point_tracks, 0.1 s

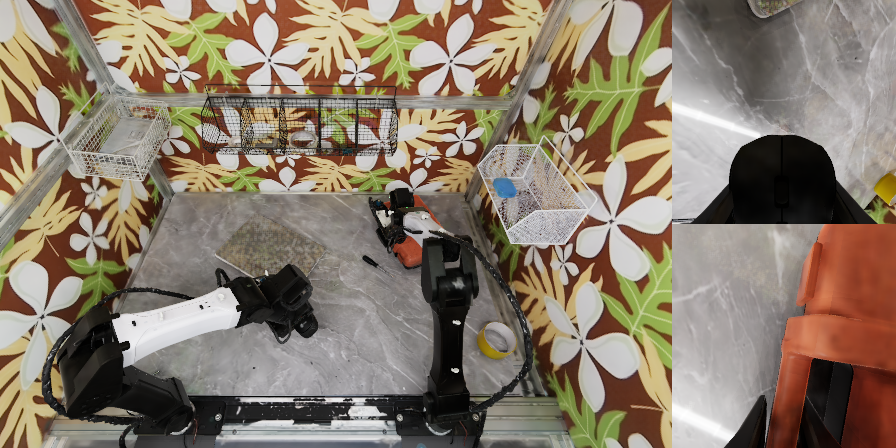R 172 44 1069, -12 25 96, 86 -45 23, 23. L -90 239 816, 32 39 86, 74 -67 3, 57. Camera 882, 1 -63 -78
0: (398.1, 228.5, 0.954)
1: (381.6, 240.1, 1.064)
2: (392.2, 234.2, 1.074)
10: (278.8, 309.5, 0.712)
11: (312.1, 306.9, 0.817)
12: (289.8, 327.1, 0.815)

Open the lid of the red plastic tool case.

0: (398.4, 228.0, 0.951)
1: (382.3, 239.8, 1.061)
2: (392.4, 233.9, 1.071)
10: (278.9, 309.5, 0.713)
11: (308.3, 310.4, 0.817)
12: (293.8, 323.6, 0.815)
